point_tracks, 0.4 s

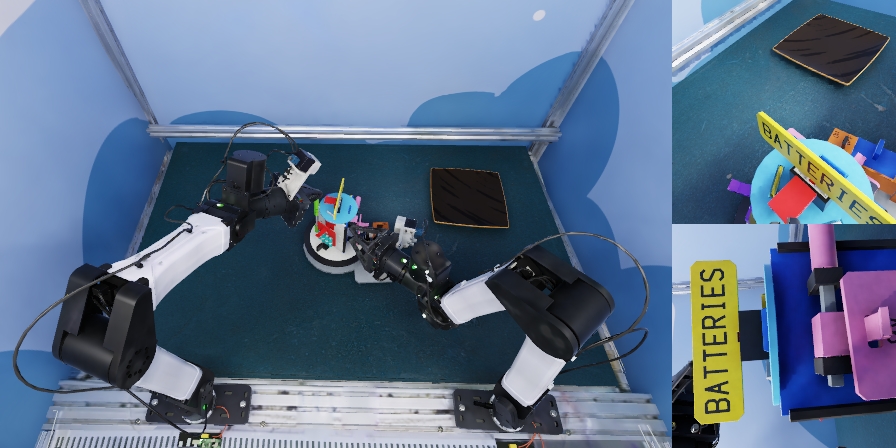R 43 26 820, -73 -51 44, 3 63 78, 38. L -43 -64 804, 73 -18 66, 57 70 -44, 0. Camera 847, 0 -57 -82
0: (400.2, 266.9, 0.767)
1: (355.9, 227.7, 0.798)
2: (355.5, 243.7, 0.843)
10: (268.0, 202.4, 0.725)
11: (318.3, 197.3, 0.799)
12: (313.2, 191.1, 0.808)

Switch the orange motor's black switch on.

0: (405.1, 264.5, 0.749)
1: (360.7, 221.9, 0.767)
2: (358.2, 236.7, 0.815)
10: (268.0, 202.3, 0.725)
11: (318.3, 197.2, 0.799)
12: (313.2, 191.0, 0.808)
